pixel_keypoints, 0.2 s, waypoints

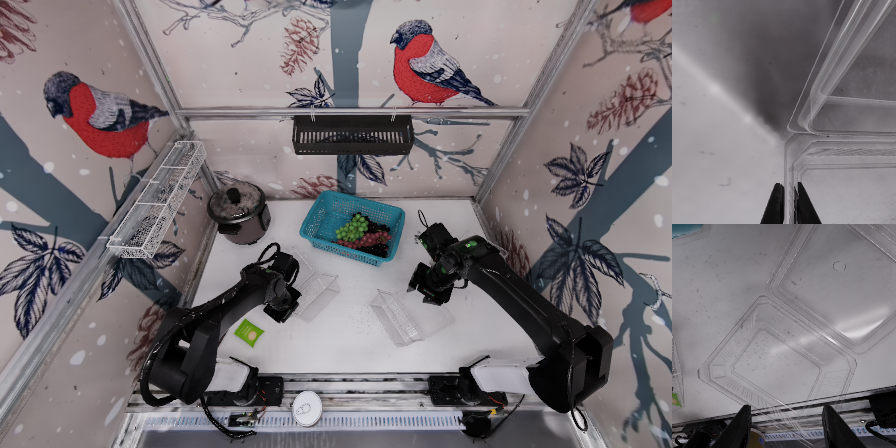R 229 196 762, -24 57 78, 84 53 -14, 45. L -141 275 853, 16 59 79, 58 -71 41, 5. Camera 880, 0 -64 -77

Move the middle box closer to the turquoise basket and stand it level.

R589550536556570528579577553 L453622485456625502453631507
